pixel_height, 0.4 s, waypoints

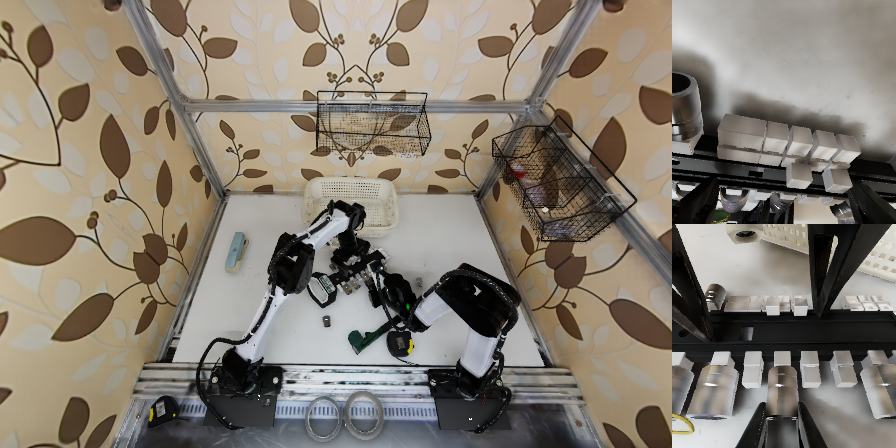R 109 871 440, -46 52 72, 85 3 53, 19. L 55 857 499, 21 95 -23, 68 2 73, 89. Camera 890, -1 78 62, 100 1 0

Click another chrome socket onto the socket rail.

R370282019501501502513 L355269016498502501501
